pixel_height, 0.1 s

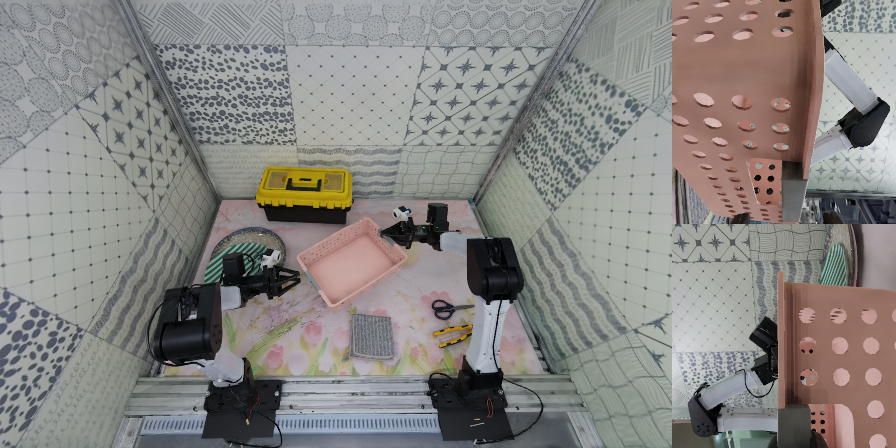R 168 734 559, -100 3 -1, 3 100 -1, 14. L -118 745 397, 98 2 18, 1 -100 2, 31. Camera 882, 0 77 63, 100 -1 0

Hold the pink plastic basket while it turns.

R385234147500500500486 L300276140500506501499
